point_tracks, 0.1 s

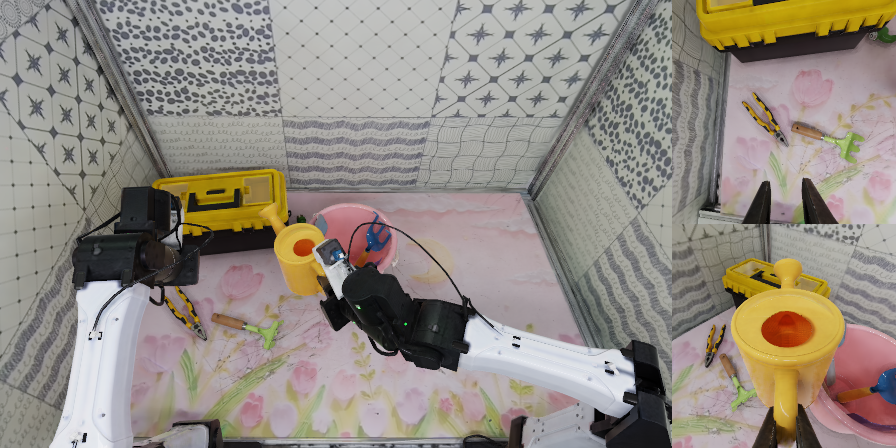R -19 98 687, -55 -29 78, 77 -53 35, 14. L -290 81 700, -15 18 97, 99 1 15, 25. Camera 889, 0 -63 -78
0: (366.3, 309.6, 0.594)
1: (317.8, 284.0, 0.681)
2: (332.6, 273.0, 0.693)
10: (158.6, 263.2, 0.584)
11: (191.2, 268.1, 0.704)
12: (165.6, 268.3, 0.697)

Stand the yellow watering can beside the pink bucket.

0: (401.2, 305.2, 0.562)
1: (360.0, 266.6, 0.659)
2: (370.2, 262.2, 0.664)
10: (156.5, 266.5, 0.578)
11: (189.7, 270.9, 0.698)
12: (163.3, 270.9, 0.691)
